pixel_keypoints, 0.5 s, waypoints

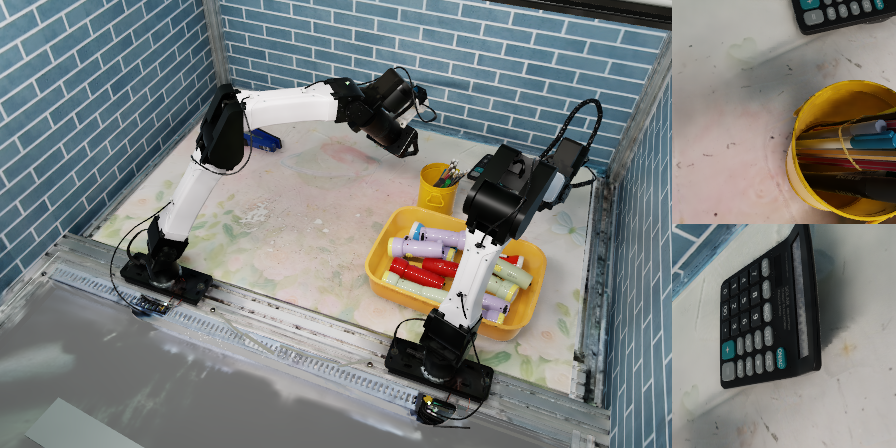R 440 -97 1298, 6 -16 98, 57 82 10, 40. L 162 -171 1271, 55 24 80, 65 48 -59, 34. Camera 992, 0 -70 -72

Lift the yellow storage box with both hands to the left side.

R709488387679493404706512392 L521424446552470456523461454
